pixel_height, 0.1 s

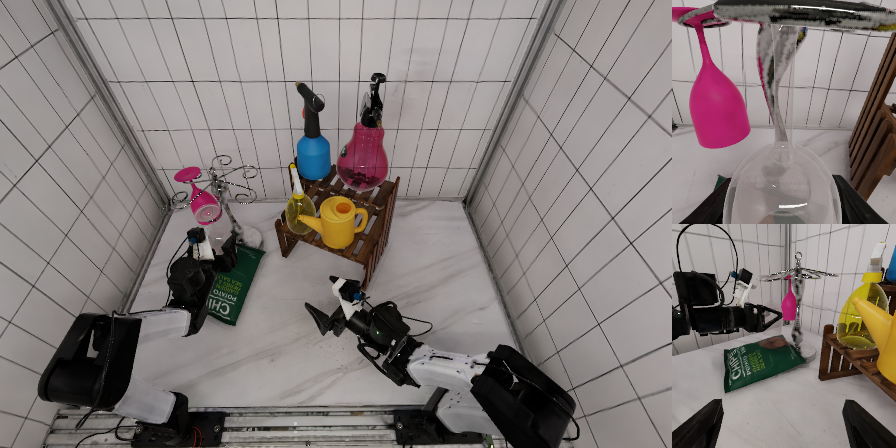R -30 687 370, -78 -3 62, 62 1 78, 87. L -320 708 546, 7 7 99, 99 -9 -7, 66. Camera 887, 0 76 65, 100 0 0

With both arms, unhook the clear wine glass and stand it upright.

R321293212503497504501 L218238190495502509482
